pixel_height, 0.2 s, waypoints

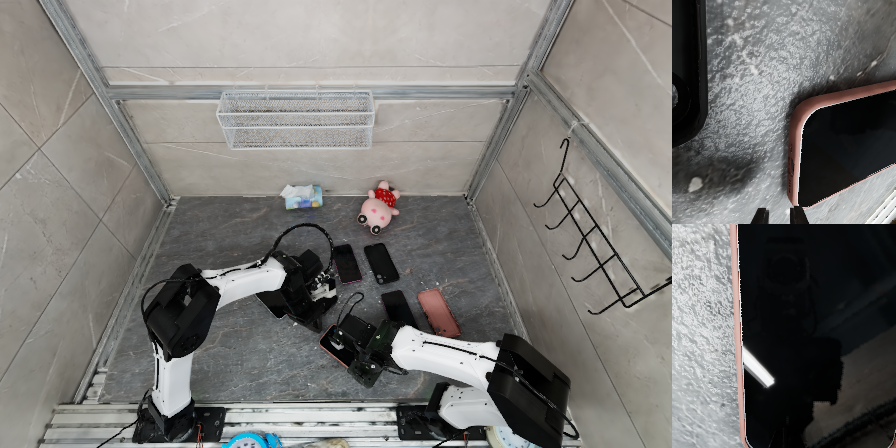R 74 863 235, -11 99 8, 61 0 79, 0. L -53 854 337, 36 88 -32, 71 -48 -52, 13. Camera 888, 0 77 64, 100 0 0

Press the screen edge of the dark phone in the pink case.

R365369025499500498500 L316328034500500500499
